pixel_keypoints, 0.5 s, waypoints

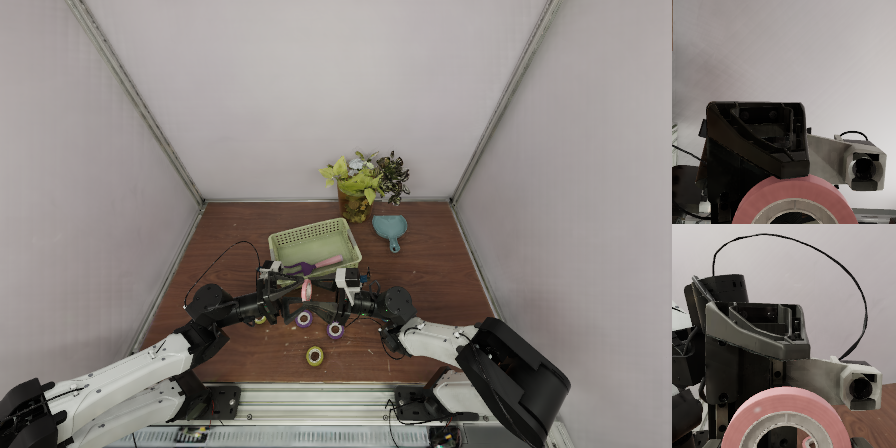R -57 159 565, -97 -22 -8, 10 -70 70, 53. L -78 160 567, 97 -24 10, -12 -73 -68, 89. Camera 794, -2 -65 -76

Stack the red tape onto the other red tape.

R525617500474619510477585492 L416623499464589524469613477
